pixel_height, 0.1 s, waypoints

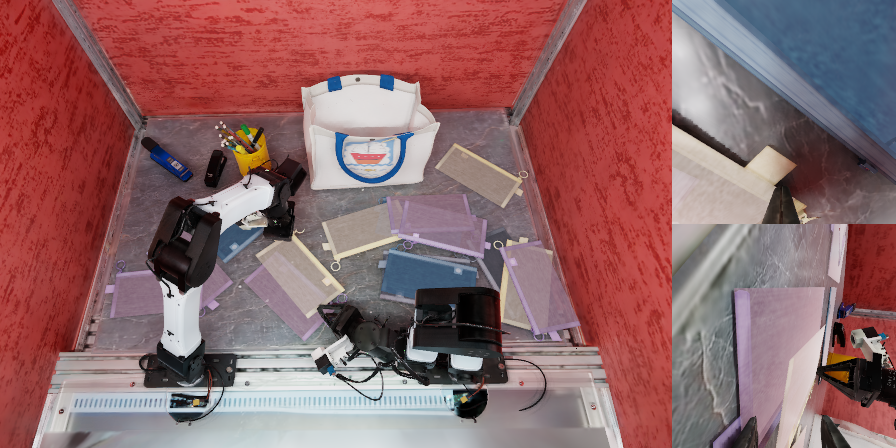R -31 952 264, -75 39 53, -32 -92 23, 37. L -145 965 479, 1 100 1, 9 -2 100, 0. Camera 982, -1 88 47, 100 1 0

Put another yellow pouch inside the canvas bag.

R325313022499500499501 L283236007499500500500
